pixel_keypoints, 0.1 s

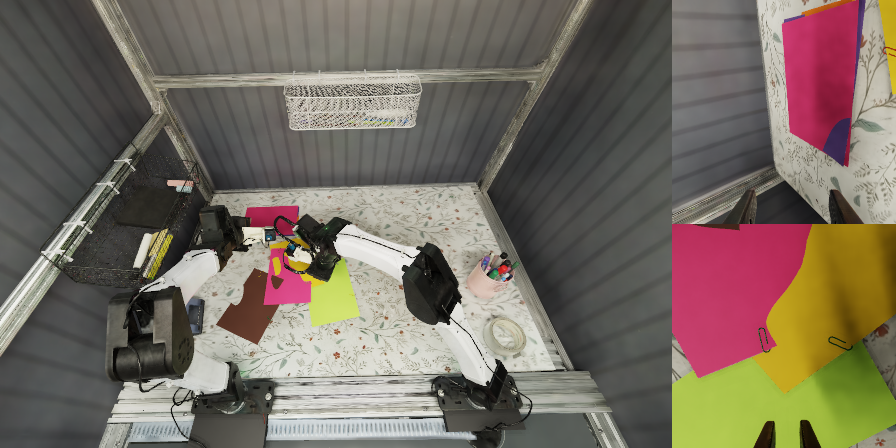R -48 151 837, -17 53 83, 33 -76 55, 16. L -279 7 855, 11 -27 96, -1 96 27, 44. Camera 821, -3 -62 -79

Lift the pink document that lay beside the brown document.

R483554517478590506482571514 L392517515411508514408476501
